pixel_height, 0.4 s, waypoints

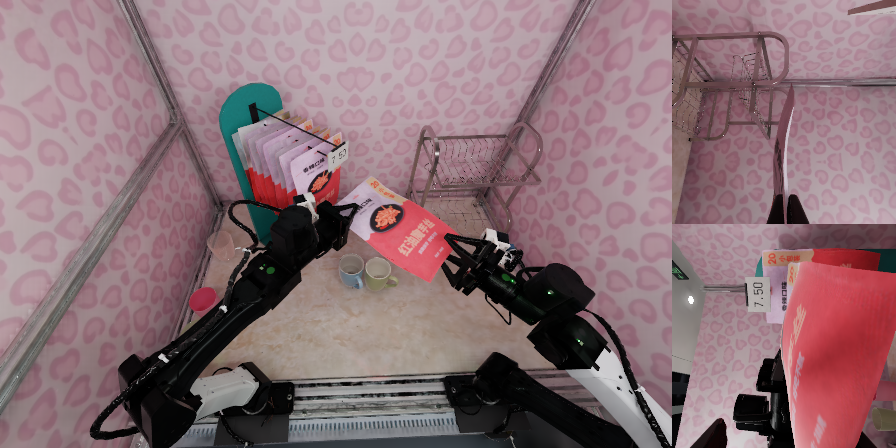R 224 465 342, -73 -10 68, -6 100 8, 60. L 39 457 447, 66 4 75, 4 -100 2, 4. Camera 870, 0 75 66, 100 0 0

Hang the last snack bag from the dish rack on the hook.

R453251403500499502499 L353207421501500498497
